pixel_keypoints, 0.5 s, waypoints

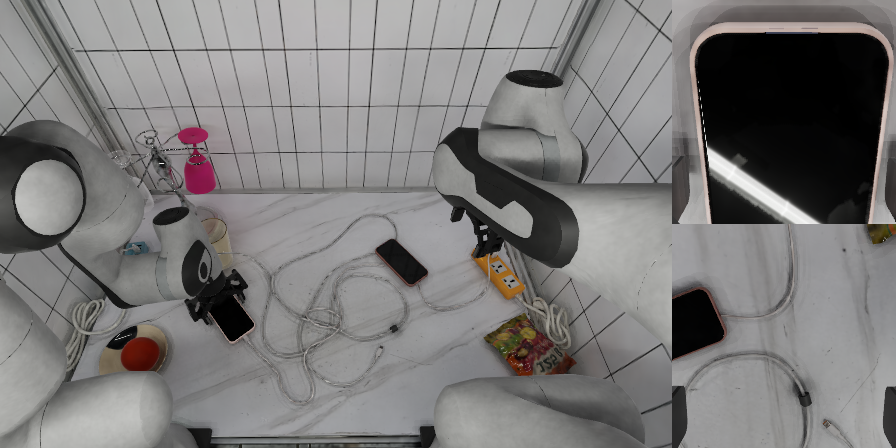R 255 23 741, 0 65 76, 26 74 -62, 85. L -279 218 959, 12 72 69, 77 -51 39, 85. Camera 892, -1 -63 -78

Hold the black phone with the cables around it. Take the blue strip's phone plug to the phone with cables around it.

R629450577596491554630536576 L396581435430609441387642448
